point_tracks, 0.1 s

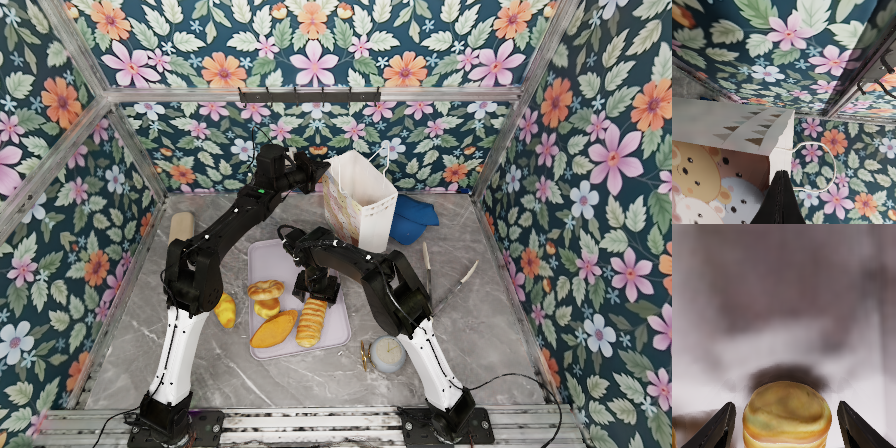R -54 217 940, -4 72 69, 98 17 -13, 73. L -29 -166 938, 77 -38 52, 13 -70 -71, 0. Camera 893, 0 -63 -77
0: (316.5, 274.9, 0.857)
1: (300.8, 297.7, 0.946)
2: (332.9, 304.4, 0.934)
10: (290.1, 178.2, 0.876)
11: (326.2, 162.0, 0.931)
12: (325.4, 167.9, 0.945)

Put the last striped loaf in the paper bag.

0: (317.0, 274.3, 0.858)
1: (301.2, 297.1, 0.947)
2: (333.2, 303.9, 0.935)
10: (290.4, 179.2, 0.883)
11: (326.0, 163.7, 0.940)
12: (325.2, 169.6, 0.954)
